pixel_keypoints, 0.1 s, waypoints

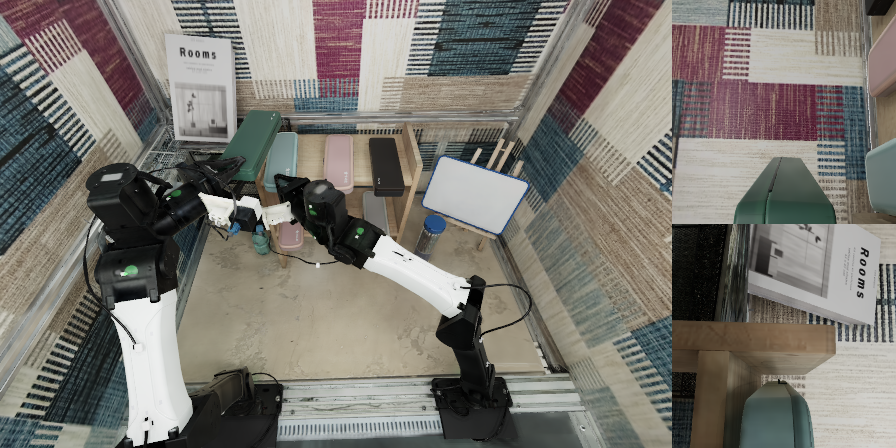R -129 -95 651, -61 -60 52, -5 -63 -78, 19. L -171 -99 508, 62 -61 49, 1 63 77, 26. Camera 904, -1 -62 -79

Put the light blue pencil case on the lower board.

R474481489446441478445431501 L346477500407425481404411521
